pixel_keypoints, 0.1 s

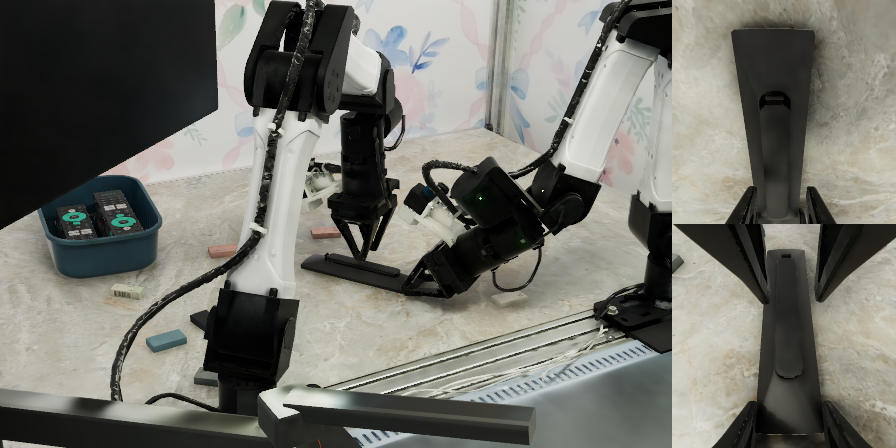R 112 79 1376, -70 40 59, 47 -35 81, 43. L 42 32 1400, 4 91 42, 47 -39 80, 29. Camera 639, 1 -92 -40

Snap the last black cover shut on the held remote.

R649534500573596503589573497 L527414499539521501522545498
